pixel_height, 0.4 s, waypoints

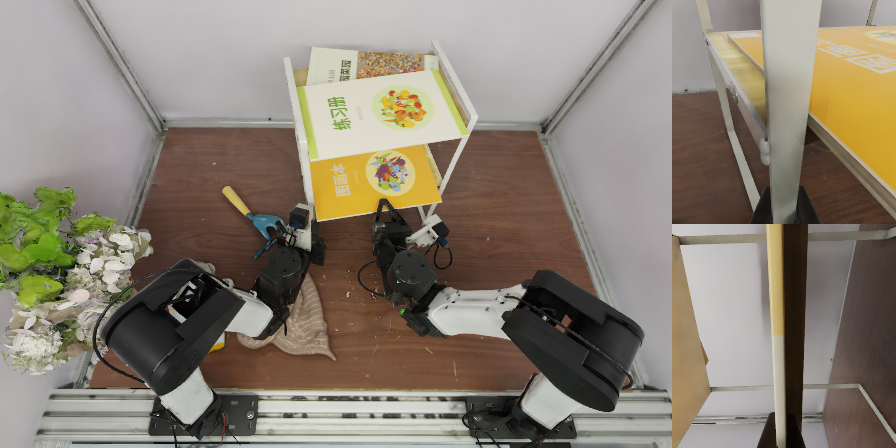R 103 603 369, -9 1 100, 1 100 0, 4. L -43 668 370, 29 16 94, 96 -1 -29, 11. Camera 769, 1 88 47, 100 -1 0

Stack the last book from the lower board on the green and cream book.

R390218172498500498496 L315219099500499501494
